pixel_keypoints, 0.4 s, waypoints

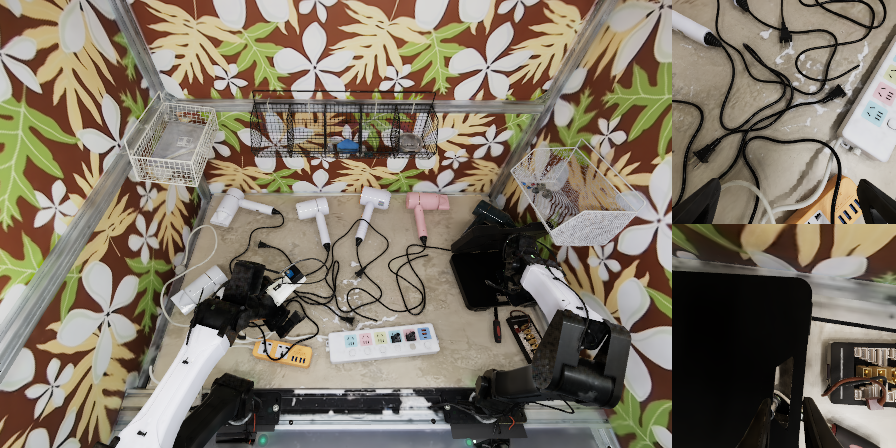R 516 199 867, 44 43 79, 17 82 -55, 25. L -117 205 771, 48 17 86, 65 59 -48, 95. Camera 887, 0 -62 -78

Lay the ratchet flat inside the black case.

R677591521676601511682619517 L422624500469646497441595503
